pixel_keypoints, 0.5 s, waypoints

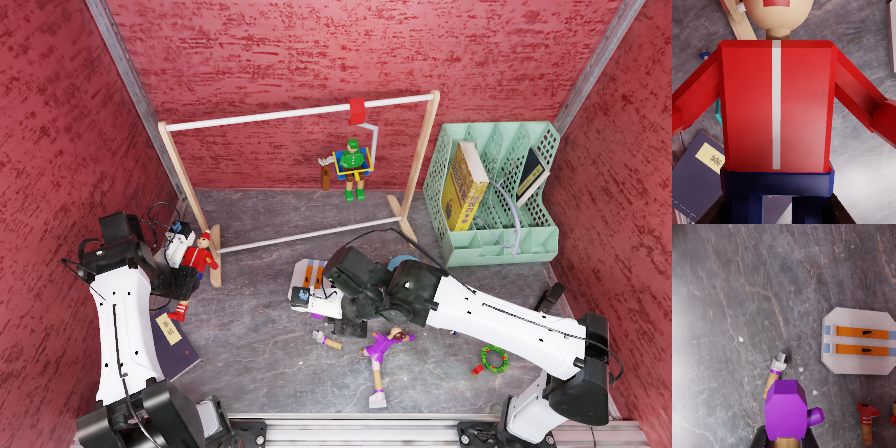R -13 180 704, -49 36 79, 7 -89 45, 14. L -324 125 755, 8 25 97, 98 17 -12, 50. Camera 890, 2 -63 -77

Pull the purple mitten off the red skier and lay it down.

R507632530488668530486653522 L285566488322575498309570486
